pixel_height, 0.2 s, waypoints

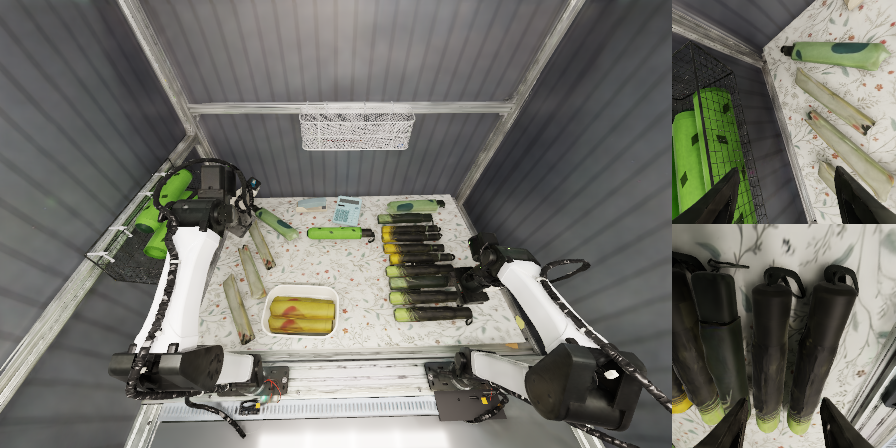R 376 683 267, -8 100 6, 9 6 -99, 50. L -301 469 415, -31 72 62, 78 56 -27, 63. Camera 795, -1 77 63, 100 1 0

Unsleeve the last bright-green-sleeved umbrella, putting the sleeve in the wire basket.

R448287117503501499499 L248216302503521495499
